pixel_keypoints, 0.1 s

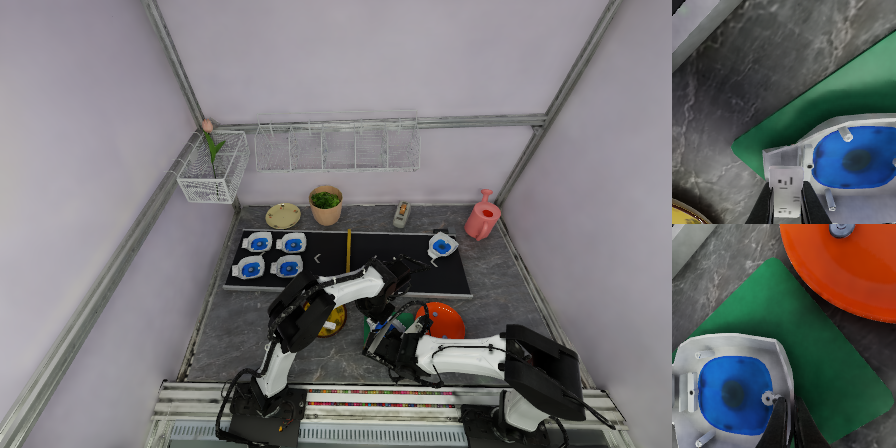R 191 354 833, 16 13 98, 72 66 -21, 6. L 116 292 867, 2 66 75, 74 49 -45, 18. Camera 894, -3 -65 -76

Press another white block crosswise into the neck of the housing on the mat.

R566694500560672499565677501 L540613506539642510535635501
